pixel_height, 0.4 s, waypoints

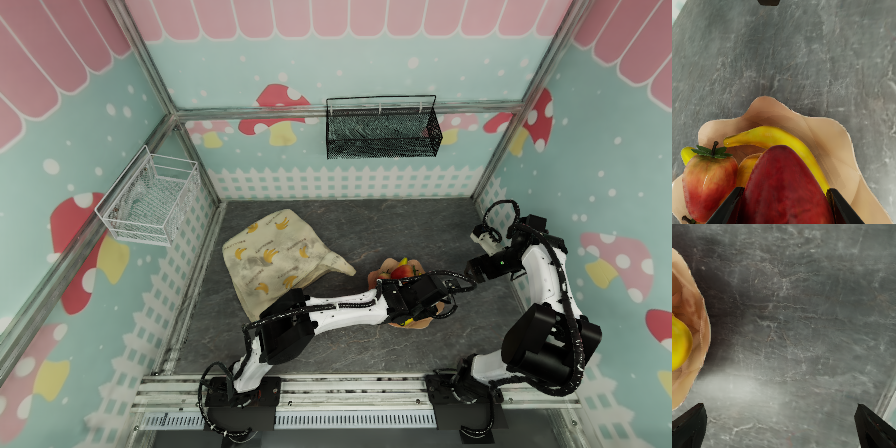R 433 737 428, -13 93 34, 93 0 36, 94. L 257 768 355, 53 70 48, 34 35 -87, 50. Camera 903, -1 77 63, 100 1 0

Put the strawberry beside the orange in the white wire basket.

R443270169467535504500 L383275229501478490495
